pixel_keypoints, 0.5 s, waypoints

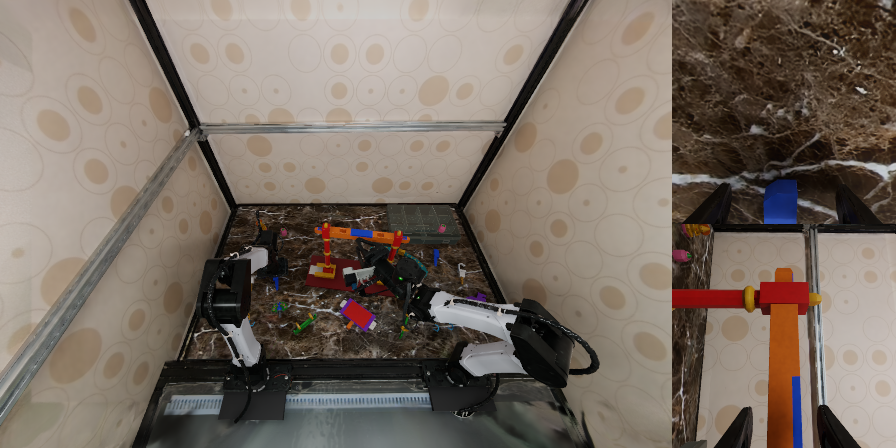R 74 68 757, -60 -62 51, 1 -64 -77, 40. L -243 195 982, -4 41 91, 99 -11 9, 65. Camera 897, 0 -65 -76

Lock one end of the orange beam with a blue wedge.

R551574500523542505525523495 L434562501452571501428576500
